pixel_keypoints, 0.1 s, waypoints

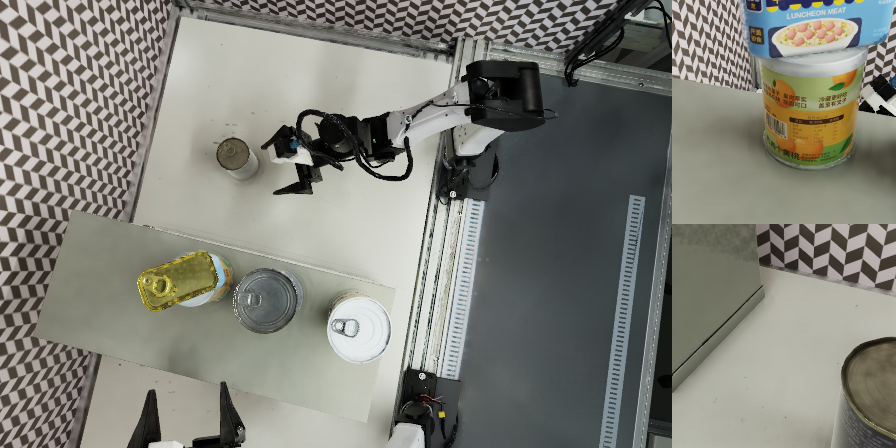R -130 -115 903, -92 28 28, -25 -96 11, 95. L -205 237 596, -11 -96 26, 99 -10 4, 95. Camera 1038, -1 -10 -100

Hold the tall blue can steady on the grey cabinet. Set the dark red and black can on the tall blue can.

R487390540439446541434366540 L388870477433731471349734483
